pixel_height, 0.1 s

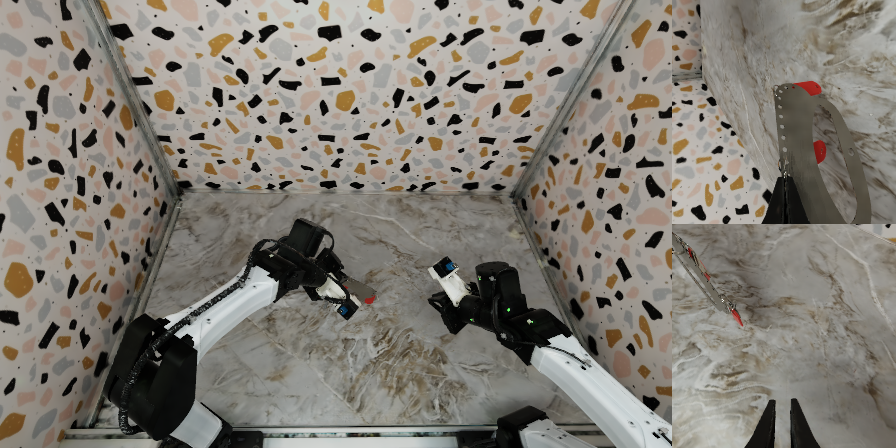R 241 725 386, -45 69 57, 78 0 63, 11. L 34 715 436, 61 72 34, -58 70 -42, 2. Camera 875, 2 77 64, 100 -2 0

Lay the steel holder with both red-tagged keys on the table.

R435300150500500500499 L344272167502500509498
